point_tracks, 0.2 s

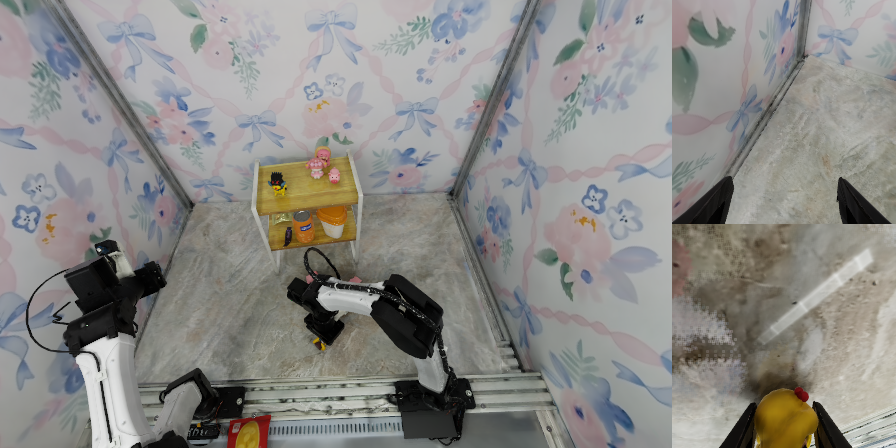R -32 342 840, 1 76 65, 77 42 -49, 37. L -492 125 703, -34 -22 91, 90 -37 25, 77. Camera 892, -3 -62 -78
0: (323.9, 316.0, 0.762)
1: (318.3, 331.8, 0.854)
2: (332.5, 343.5, 0.826)
10: (124.0, 295.0, 0.593)
11: (161.0, 265.8, 0.715)
12: (119.9, 281.8, 0.691)

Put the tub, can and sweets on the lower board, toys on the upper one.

0: (323.7, 314.1, 0.753)
1: (318.7, 330.8, 0.844)
2: (331.7, 341.5, 0.819)
10: (123.9, 294.9, 0.593)
11: (160.9, 265.8, 0.715)
12: (119.9, 281.7, 0.691)
